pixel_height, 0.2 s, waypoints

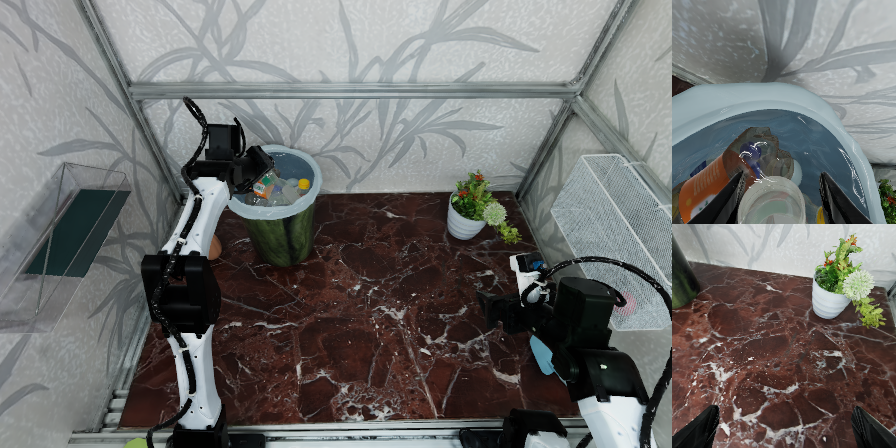R 339 649 360, -19 54 82, 97 0 23, 90. L -188 620 706, 26 58 77, 76 -61 21, 53. Camera 886, 0 77 64, 100 0 0

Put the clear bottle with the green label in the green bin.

R503292237500500500501 L262163278502501501501
